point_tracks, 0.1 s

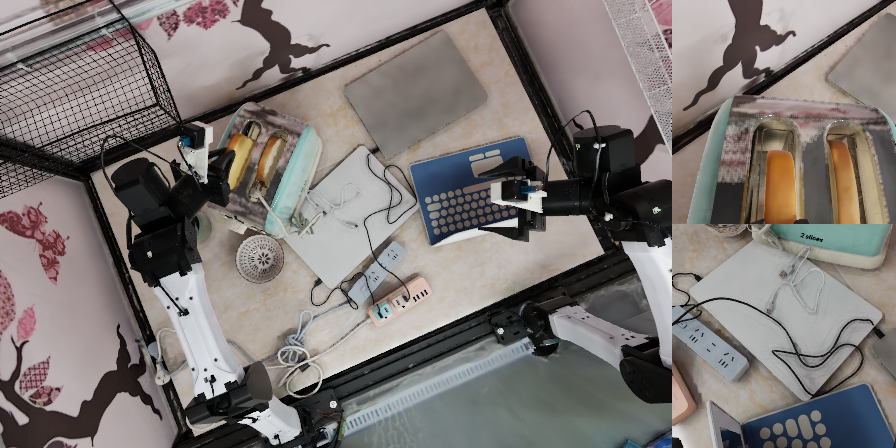R 266 -38 682, -76 2 65, 4 -100 9, 93. L -202 -127 713, 37 -70 60, 92 35 -16, 11. Camera 959, 0 -7 -100
0: (564.1, 197.7, 0.605)
1: (486.1, 234.2, 0.677)
2: (486.6, 171.0, 0.687)
10: (187.2, 198.5, 0.640)
11: (233.9, 158.1, 0.710)
12: (219.1, 152.6, 0.715)

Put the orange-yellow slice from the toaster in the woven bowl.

0: (564.1, 197.8, 0.604)
1: (486.1, 233.9, 0.677)
2: (486.6, 171.4, 0.687)
10: (177.5, 203.9, 0.599)
11: (222.9, 154.5, 0.663)
12: (212.5, 150.5, 0.664)
